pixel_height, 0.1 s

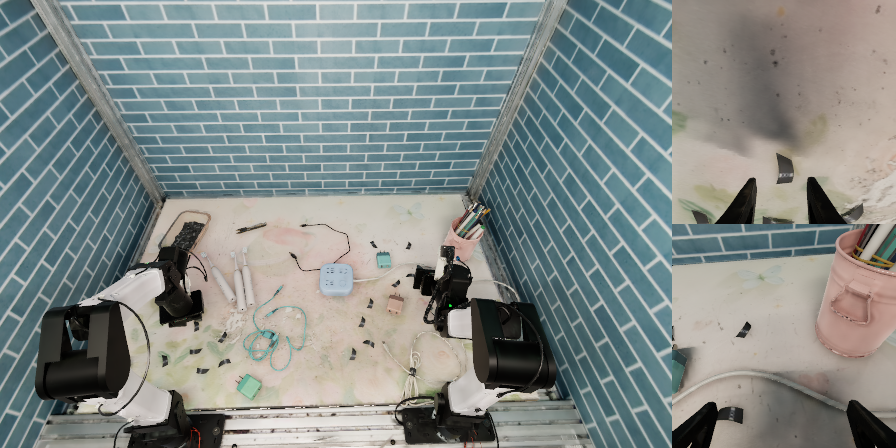R 287 819 518, 7 47 88, 100 1 -9, 92. L -386 850 381, -1 100 4, 94 0 33, 36. Camera 881, 0 76 65, 100 0 0

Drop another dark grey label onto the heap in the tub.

R435270063 L195324016494500498499
